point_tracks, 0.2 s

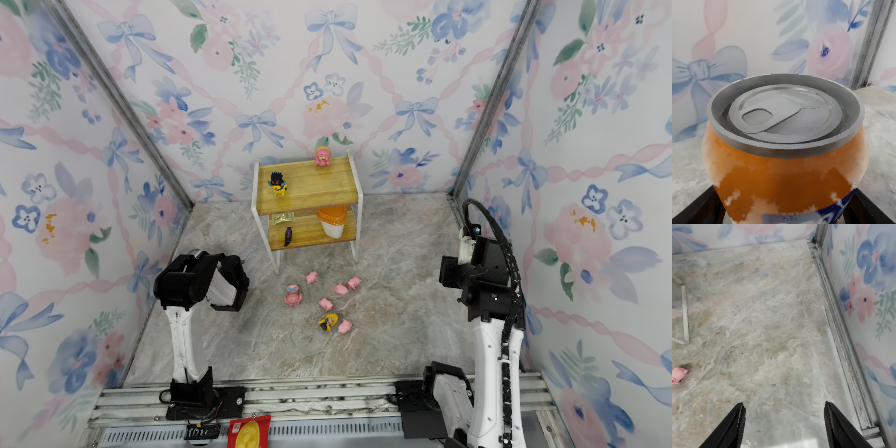R 306 106 709, 13 -11 99, 99 9 -12, 55. L -469 149 992, -86 -27 42, 48 -70 53, 81. Camera 892, -3 -62 -78
0: (473.3, 280.0, 0.591)
1: (441.4, 264.0, 0.714)
2: (472.0, 267.3, 0.704)
10: (227.5, 277.9, 0.941)
11: (214.0, 255.2, 1.019)
12: (193.3, 277.2, 0.965)

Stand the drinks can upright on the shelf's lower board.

0: (473.3, 280.0, 0.591)
1: (441.4, 264.1, 0.714)
2: (472.0, 267.4, 0.705)
10: (227.5, 277.9, 0.941)
11: (213.2, 256.0, 1.017)
12: (194.1, 276.3, 0.968)
